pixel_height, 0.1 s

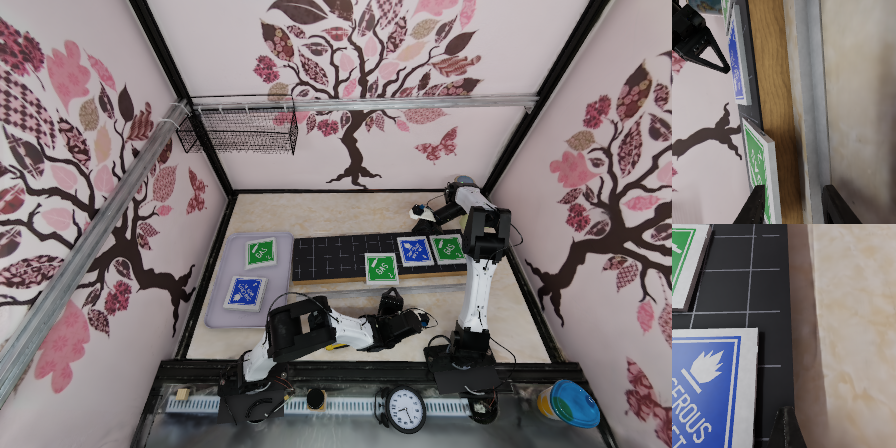R 280 844 614, -72 70 -4, -4 1 100, 0. L 163 856 358, 27 44 86, -9 90 -43, 39. Camera 902, -2 79 61, 100 3 0

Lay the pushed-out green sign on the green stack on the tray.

R416230063502499498500 L392294049502497500501
